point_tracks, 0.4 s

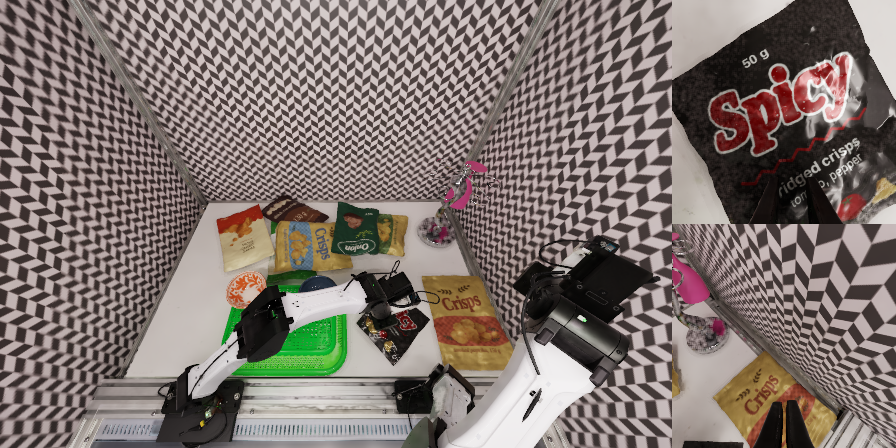R 432 116 479, 59 -7 81, 70 55 -46, 2. L 154 293 740, 31 56 77, 22 74 -63, 19. Camera 793, -1 -64 -77
0: (558.5, 299.8, 0.382)
1: (542.2, 277.2, 0.484)
2: (553.9, 284.2, 0.474)
10: (378.4, 305.8, 0.648)
11: (387.2, 323.2, 0.727)
12: (382.9, 311.0, 0.752)

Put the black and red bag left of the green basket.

0: (558.4, 299.7, 0.382)
1: (542.4, 277.2, 0.484)
2: (553.6, 283.9, 0.474)
10: (377.8, 307.4, 0.657)
11: (385.6, 323.7, 0.739)
12: (381.6, 312.7, 0.762)
